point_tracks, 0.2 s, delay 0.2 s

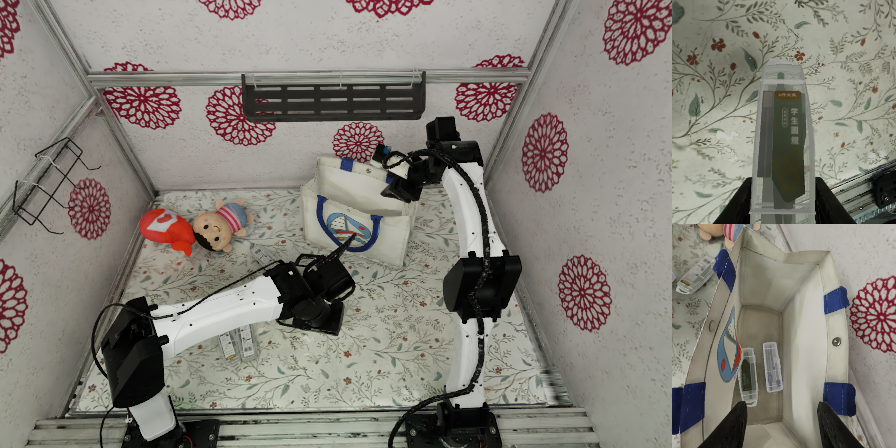R 132 -100 876, -56 12 82, 34 -87 36, 52. L -17 228 805, 25 49 84, 95 6 -32, 40. Camera 892, -1 -63 -77
0: (426.3, 172.4, 0.777)
1: (384.9, 196.0, 0.863)
2: (393.1, 172.1, 0.888)
10: (312.9, 308.9, 0.705)
11: (341.3, 325.8, 0.796)
12: (316.5, 321.8, 0.815)

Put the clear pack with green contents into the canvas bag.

0: (442.7, 203.4, 0.717)
1: (394.7, 220.3, 0.804)
2: (401.1, 191.0, 0.818)
10: (288.6, 280.2, 0.718)
11: (327.7, 304.0, 0.784)
12: (322.3, 301.1, 0.799)
